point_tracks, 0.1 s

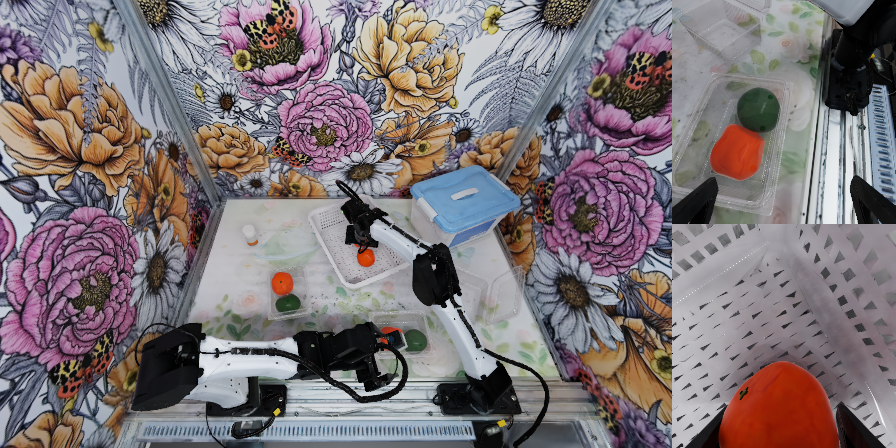R 95 60 1060, 4 25 97, 99 10 -7, 69. L 128 330 714, 77 26 58, 21 76 -61, 93. Camera 891, 0 -64 -77
0: (363.1, 233.0, 0.944)
1: (349.5, 238.9, 1.064)
2: (373.4, 241.3, 1.057)
10: (351.6, 355.7, 0.644)
11: (394.3, 380.0, 0.680)
12: (380.0, 332.7, 0.749)

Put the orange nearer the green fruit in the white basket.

0: (363.5, 233.1, 0.957)
1: (349.9, 238.4, 1.076)
2: (373.5, 240.9, 1.071)
10: (351.6, 355.7, 0.644)
11: (394.3, 380.1, 0.680)
12: (380.0, 332.7, 0.749)
